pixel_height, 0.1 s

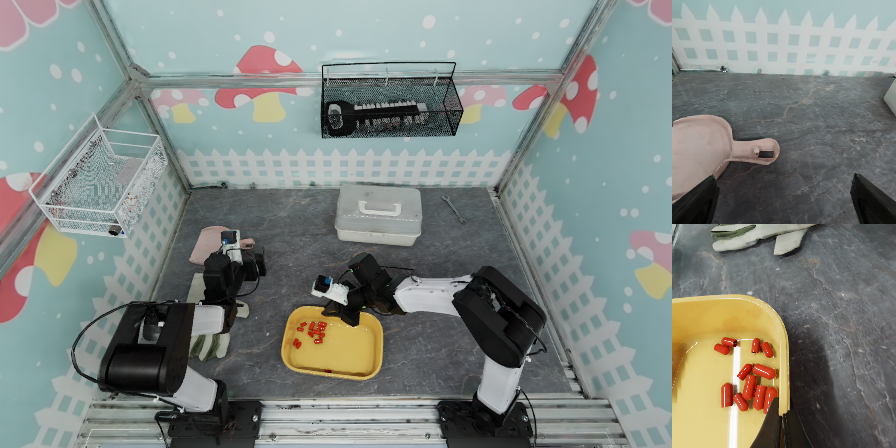R -19 825 358, -75 66 -1, 10 14 99, 3. L -248 768 510, 5 34 94, 100 -6 -3, 89. Camera 879, 1 78 62, 100 -1 0

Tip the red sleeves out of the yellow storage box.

R327310069501500498497
